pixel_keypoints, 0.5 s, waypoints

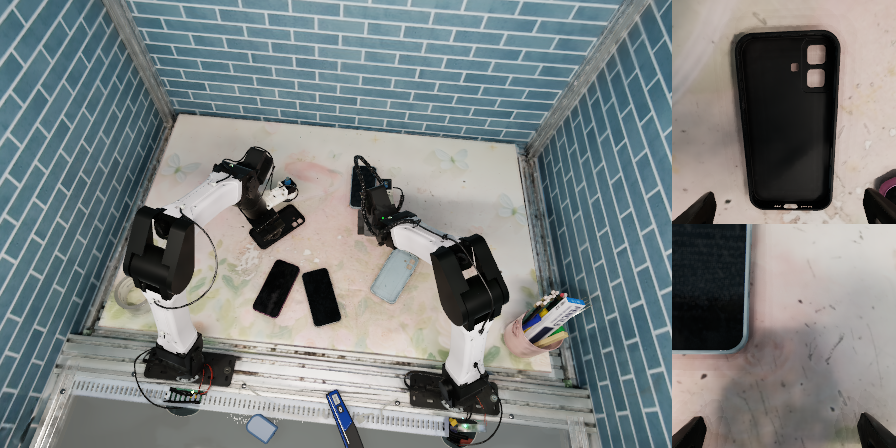R 130 -8 1104, 9 -10 99, 100 3 -9, 93. L -185 -5 1058, 13 38 92, 63 69 -37, 93. Camera 988, 2 -48 -88

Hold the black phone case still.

R548487477523469475568475479 L416468499443522498418474501
